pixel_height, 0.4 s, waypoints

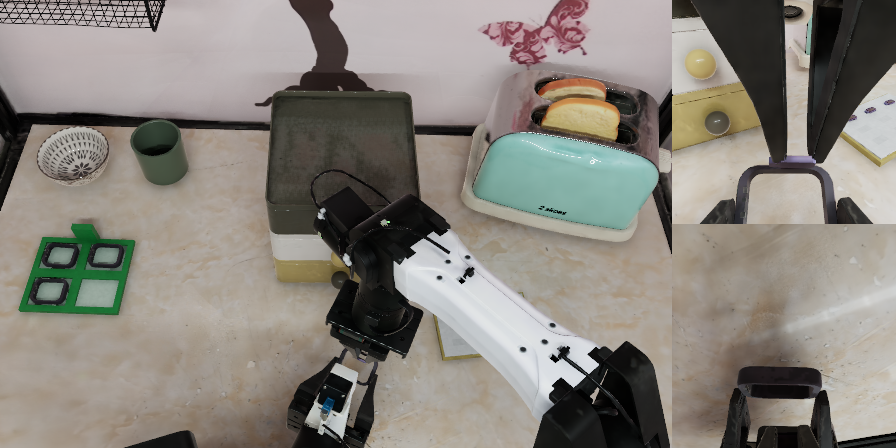R 48 747 283, -11 98 -13, 91 5 -41, 13. L 34 786 265, 41 14 90, 91 2 -42, 49. Camera 867, 1 84 54, 100 -2 0

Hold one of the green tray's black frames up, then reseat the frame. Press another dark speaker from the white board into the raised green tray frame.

R359357111497501499487 L352376081500500500485
